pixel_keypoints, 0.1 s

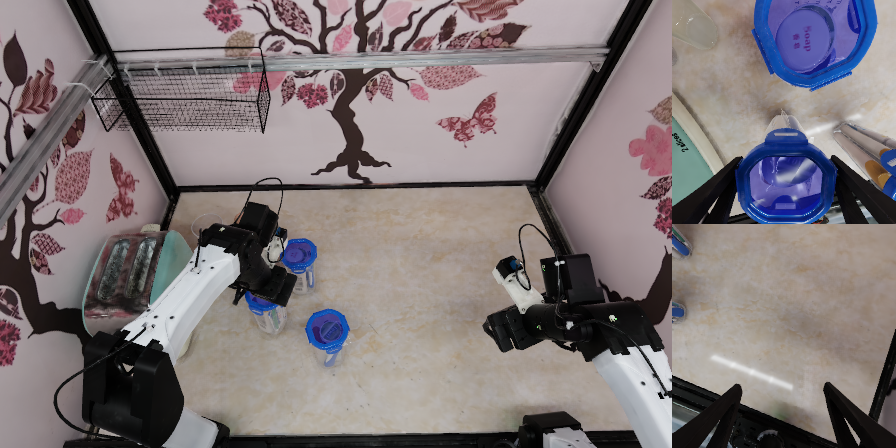R 326 183 740, -17 21 96, 93 -30 23, 83. L -147 140 833, 8 44 89, 94 27 -22, 88. Camera 882, -2 -64 -77

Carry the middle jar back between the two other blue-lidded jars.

R713645500648656501690630499 L420566510457603509417583509
